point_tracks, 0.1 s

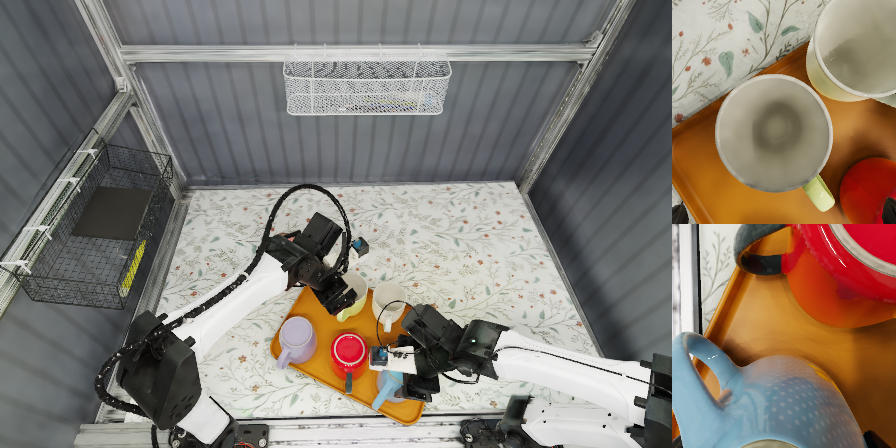R 135 326 776, -46 55 69, 3 -77 63, 74. L 5 141 814, 39 37 84, 53 65 -54, 97. Camera 882, -1 -63 -78
0: (434.6, 358.3, 0.693)
1: (400.2, 398.0, 0.746)
2: (396.8, 352.8, 0.806)
10: (314.6, 272.7, 0.713)
11: (352.5, 306.1, 0.783)
12: (324.8, 267.5, 0.845)

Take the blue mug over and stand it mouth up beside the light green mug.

0: (436.2, 355.3, 0.679)
1: (399.5, 385.2, 0.745)
2: (397.5, 359.2, 0.779)
10: (311.3, 271.9, 0.705)
11: (352.4, 306.4, 0.769)
12: (323.6, 269.4, 0.837)
